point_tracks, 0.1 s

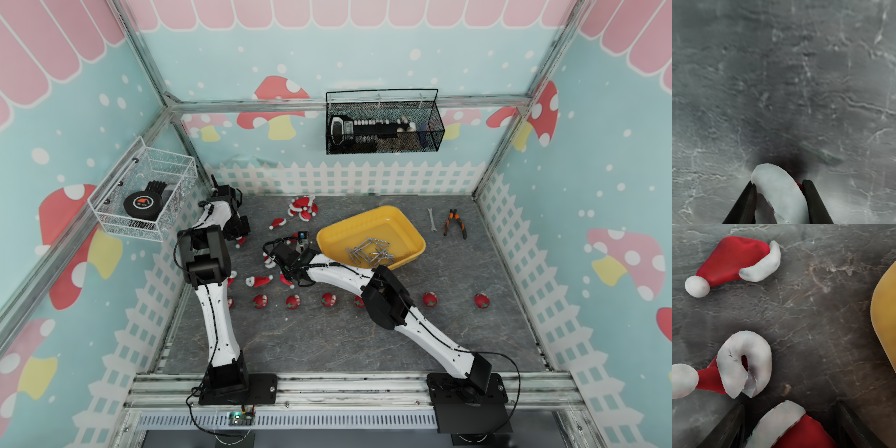R -112 142 1001, -2 2 100, 100 -1 2, 60. L -369 48 1065, -8 44 90, 94 -27 22, 28. Camera 884, 0 -63 -78
0: (301.3, 268.0, 0.881)
1: (293.7, 263.5, 1.000)
2: (315.9, 263.3, 1.002)
10: (231.8, 222.7, 0.958)
11: (246.0, 234.8, 1.070)
12: (233.3, 238.3, 1.060)

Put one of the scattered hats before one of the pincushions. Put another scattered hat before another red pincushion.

0: (301.8, 268.9, 0.884)
1: (295.6, 264.7, 1.003)
2: (315.4, 264.4, 1.004)
10: (233.2, 213.8, 0.927)
11: (246.9, 226.4, 1.041)
12: (235.2, 229.7, 1.031)
